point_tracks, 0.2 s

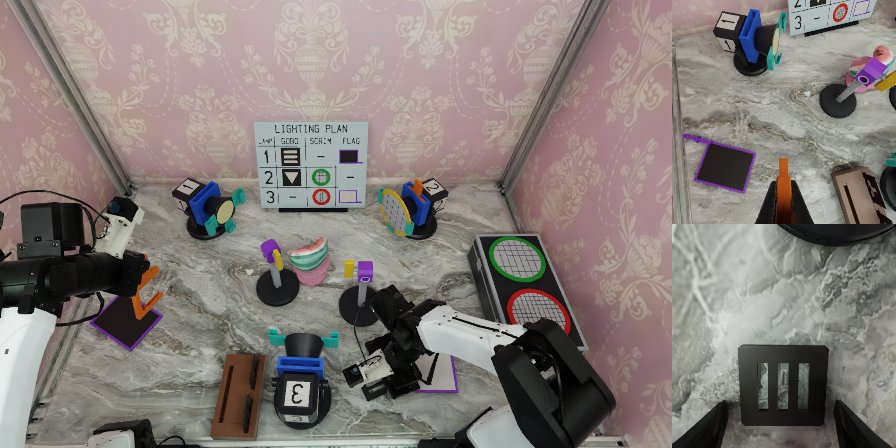R 99 327 852, -25 69 68, -41 -71 57, 76. L -342 72 707, 16 0 99, 97 20 -16, 8. Camera 879, 1 -63 -77
0: (403.2, 350.6, 0.771)
1: (393.5, 399.4, 0.825)
2: (372.1, 357.4, 0.880)
10: (89.3, 273.3, 0.588)
11: (148.6, 266.7, 0.705)
12: (134.6, 263.2, 0.709)

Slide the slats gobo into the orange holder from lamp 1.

0: (403.5, 352.0, 0.773)
1: (393.8, 400.4, 0.827)
2: (372.7, 358.1, 0.882)
10: (89.2, 273.3, 0.588)
11: (146.6, 266.1, 0.705)
12: (136.5, 263.6, 0.708)
